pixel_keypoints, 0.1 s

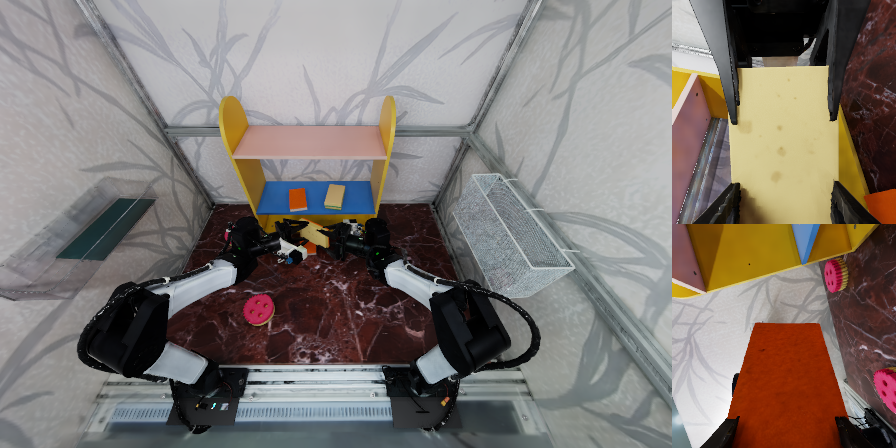R -46 42 690, -93 -19 30, 1 82 57, 56. L -99 26 714, 86 -28 43, -1 83 56, 56. Camera 799, 0 -64 -77

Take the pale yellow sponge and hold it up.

R522532501485509509486530494 L434529500471523493469500503
